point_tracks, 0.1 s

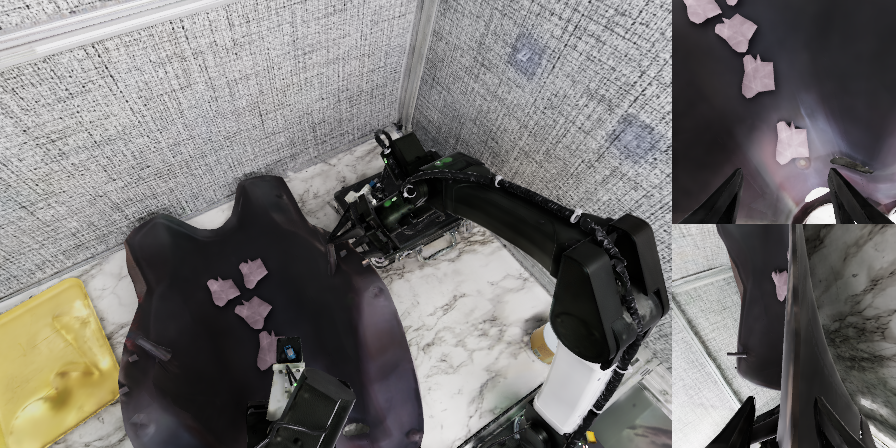R 8 40 642, -82 51 26, 55 57 61, 45. L -62 265 525, -9 9 99, 100 -2 9, 62. Camera 752, -1 -53 -85
0: (399.0, 211.1, 0.611)
1: (330.0, 236.4, 0.623)
2: (350.0, 256.0, 0.662)
10: (289.8, 452.1, 0.405)
11: (321.1, 405.5, 0.528)
12: (263.9, 409.5, 0.521)

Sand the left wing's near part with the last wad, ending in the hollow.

0: (414.5, 202.8, 0.604)
1: (344.1, 227.9, 0.615)
2: (363.8, 249.8, 0.653)
10: (280.6, 477.9, 0.364)
11: (315.7, 423.7, 0.487)
12: (253.2, 428.1, 0.478)
